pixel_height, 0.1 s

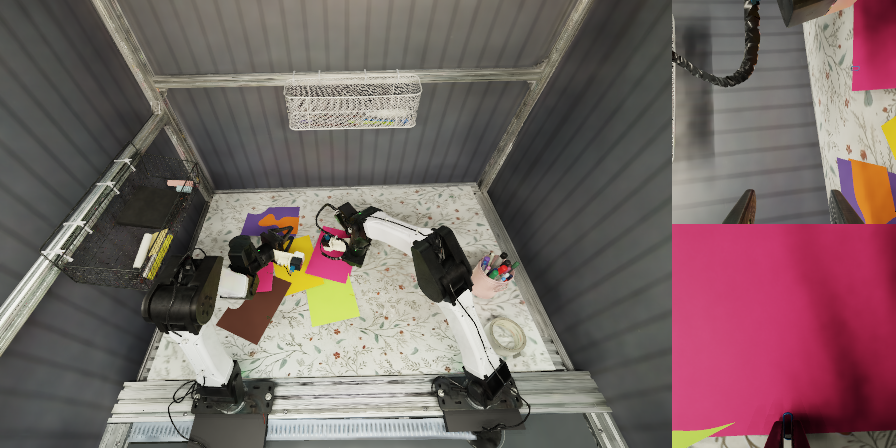R 29 805 465, -16 99 3, 32 2 95, 7. L -172 700 511, 59 17 79, -10 99 -14, 44. Camera 821, -2 79 62, 100 3 0

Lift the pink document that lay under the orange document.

R352263009500500498493 L290234120500500500500
